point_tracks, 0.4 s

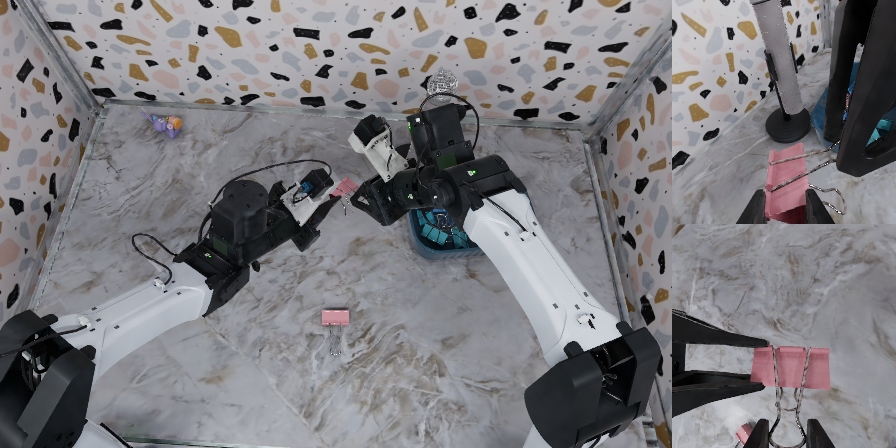R 42 -43 759, -61 5 79, 68 -47 56, 20. L -10 -47 772, 71 -44 55, 60 78 -15, 23. Camera 873, 2 -46 -89
0: (418.5, 188.3, 0.664)
1: (353.9, 202.3, 0.748)
2: (370.2, 191.3, 0.770)
10: (271.6, 228.3, 0.706)
11: (337.9, 205.4, 0.769)
12: (321.8, 184.6, 0.775)

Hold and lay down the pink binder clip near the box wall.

0: (422.5, 182.5, 0.654)
1: (352.6, 196.1, 0.733)
2: (374.3, 176.7, 0.761)
10: (272.0, 228.3, 0.703)
11: (340.0, 205.6, 0.760)
12: (326.8, 188.2, 0.769)
